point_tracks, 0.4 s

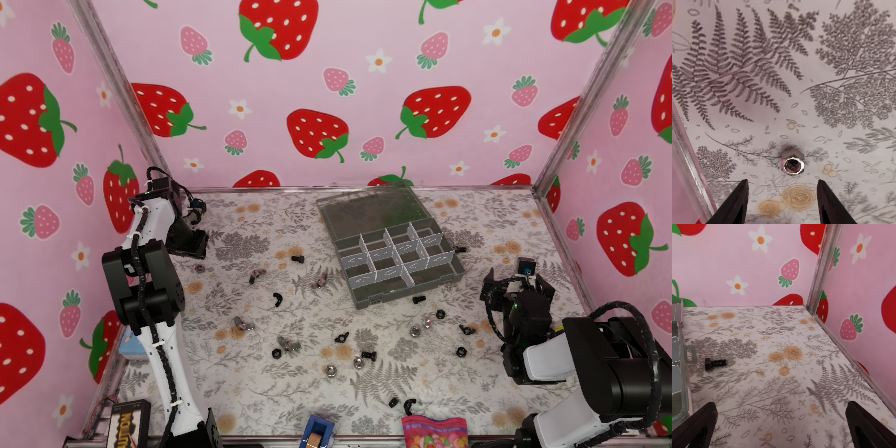R 413 121 907, 29 -58 76, 95 12 -28, 96. L -377 79 1032, 0 50 86, 98 18 -10, 52. Camera 900, -2 -64 -77
0: (517.4, 315.8, 0.816)
1: (487.8, 272.6, 0.923)
2: (541.7, 280.4, 0.891)
10: (177.1, 231.8, 0.928)
11: (205.8, 256.4, 1.028)
12: (180.1, 251.5, 1.035)

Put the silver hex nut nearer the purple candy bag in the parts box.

10: (176.6, 234.6, 0.926)
11: (206.3, 262.0, 1.019)
12: (181.6, 257.2, 1.030)
